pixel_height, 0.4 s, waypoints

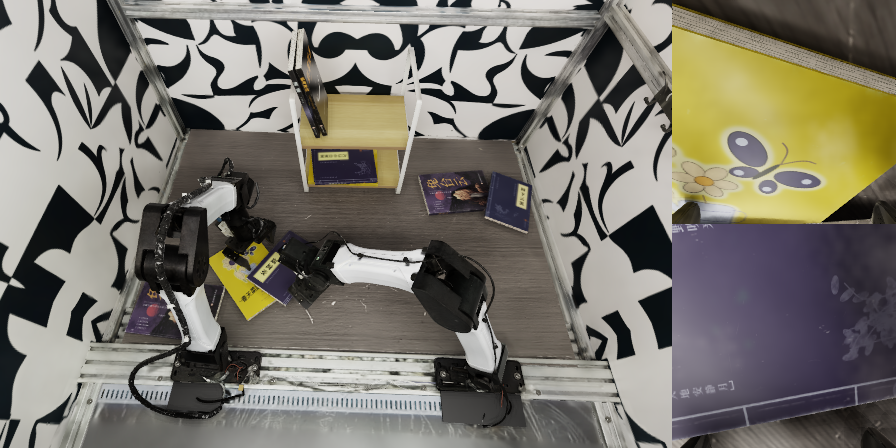R -50 885 329, -18 97 17, 66 -1 75, 76. L -196 880 419, 21 96 -17, 56 3 83, 90. Camera 904, 1 86 50, 100 -2 0

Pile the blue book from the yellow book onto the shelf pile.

R311286005501499502501 L265258013501499500499
